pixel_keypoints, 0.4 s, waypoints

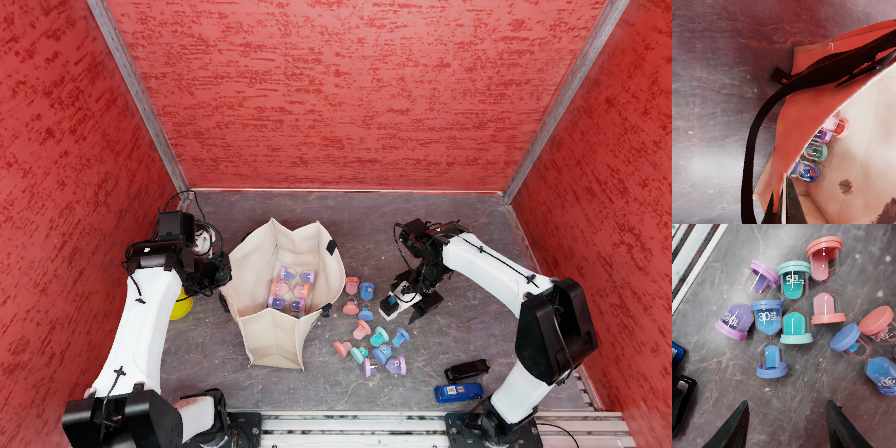R 164 211 819, -29 76 57, -59 -62 52, 54. L -250 122 776, 22 25 94, 92 -36 -12, 2. Camera 888, 2 -63 -77

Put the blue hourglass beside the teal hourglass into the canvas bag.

R591600522583666520559631520 L359570500395578501388580500
